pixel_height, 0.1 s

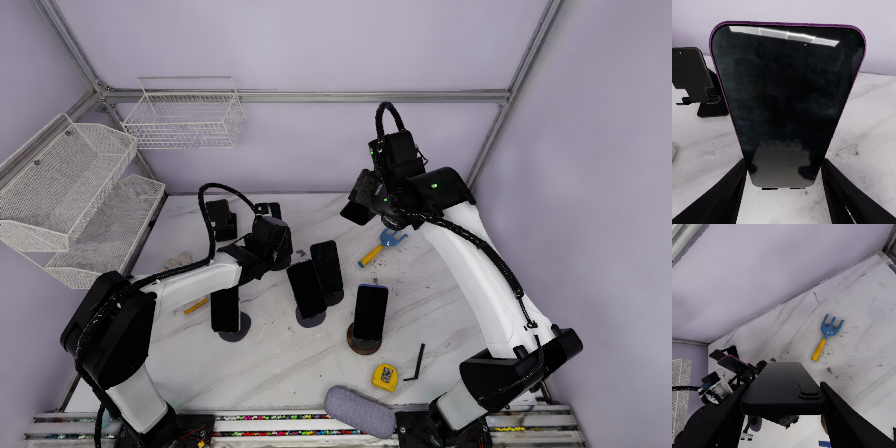R 86 456 451, -13 71 70, 89 39 -23, 71. L -181 676 501, -9 61 79, 99 -2 13, 71. Camera 795, 1 77 64, 100 -1 0

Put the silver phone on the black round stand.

R374197339500500500486 L272243100498499502486
